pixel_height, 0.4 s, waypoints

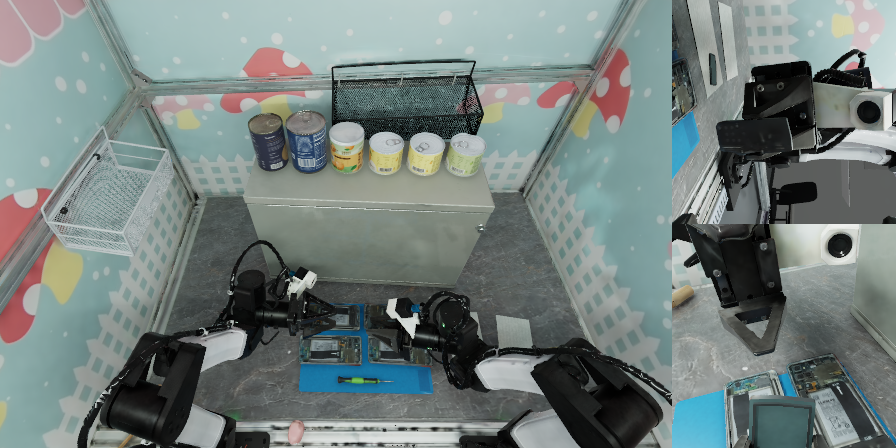R 66 772 319, -95 18 26, 28 9 96, 26. L -33 743 328, 100 7 -6, 6 -100 -7, 77. Camera 908, -2 78 62, 100 3 0

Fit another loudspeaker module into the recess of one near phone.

R366318168514499514496 L333318169494502494501
